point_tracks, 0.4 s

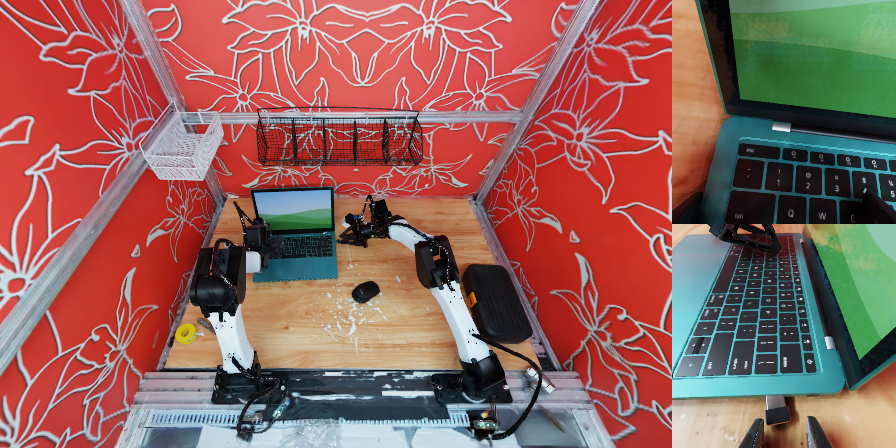R 28 58 1071, -90 29 33, -2 -77 63, 24. L -257 80 1048, -3 -15 99, 98 -18 0, 96. Camera 870, 0 -65 -76
0: (371.7, 230.3, 1.031)
1: (343.3, 243.3, 1.057)
2: (342.9, 234.4, 1.085)
10: (261.9, 252.4, 0.929)
11: (284.2, 241.9, 1.048)
12: (254.6, 247.4, 1.048)

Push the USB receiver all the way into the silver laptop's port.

0: (371.1, 230.2, 1.029)
1: (342.6, 243.4, 1.055)
2: (342.2, 234.4, 1.083)
10: (267.1, 251.0, 0.929)
11: (291.5, 240.9, 1.042)
12: (262.5, 245.5, 1.052)
